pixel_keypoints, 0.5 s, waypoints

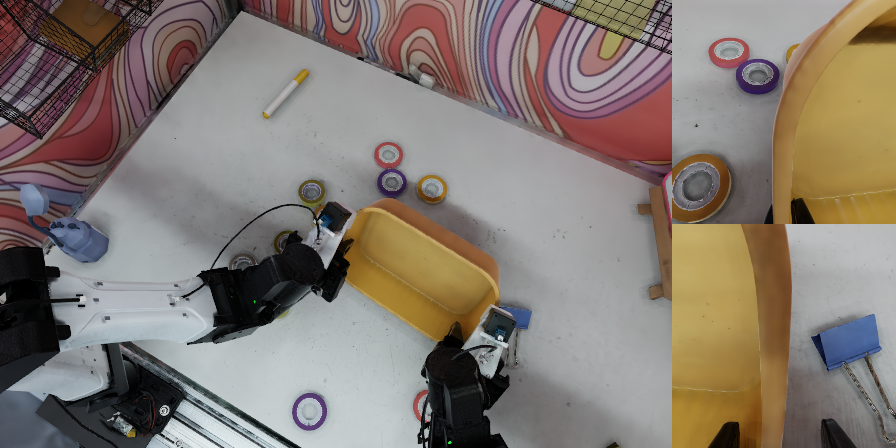R 205 173 672, 36 -42 83, 88 44 -16, 43. L 15 30 705, 61 -39 69, 75 58 -33, 3. Camera 742, -1 -37 -93

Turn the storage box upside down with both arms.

R647718439614650474656682478 L461582499515535501506525499
